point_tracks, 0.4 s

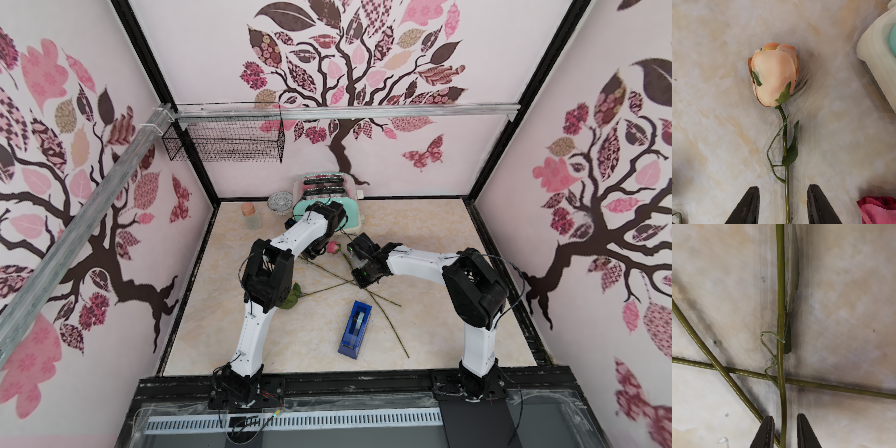R 93 190 945, -16 41 90, 85 -40 34, 16. L -99 96 958, -36 43 83, 52 -65 56, 28. Camera 884, 0 -64 -77
0: (372.6, 269.6, 0.837)
1: (358.5, 280.9, 0.939)
2: (366.9, 276.0, 0.951)
10: (318.4, 238.1, 0.859)
11: (312.0, 246.4, 0.972)
12: (304.1, 256.0, 0.945)

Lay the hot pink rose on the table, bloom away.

0: (371.5, 272.4, 0.850)
1: (357.5, 282.9, 0.953)
2: (365.8, 278.1, 0.965)
10: (318.5, 238.0, 0.859)
11: (312.0, 246.4, 0.972)
12: (304.2, 255.9, 0.945)
